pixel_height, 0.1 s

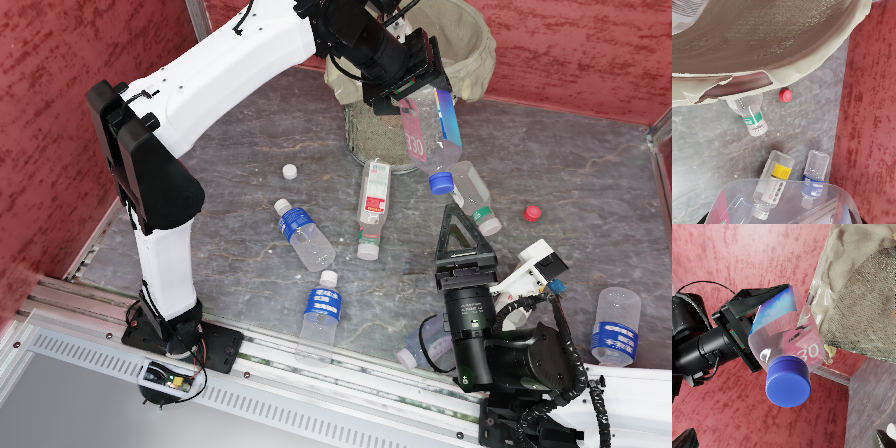R 153 441 269, -10 -22 97, 26 94 23, 83. L 136 403 467, 69 71 16, 73 -68 -8, 59. Camera 701, 0 85 52, 100 0 0

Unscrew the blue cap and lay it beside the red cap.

R451220260500500500501 L427097298500500500473
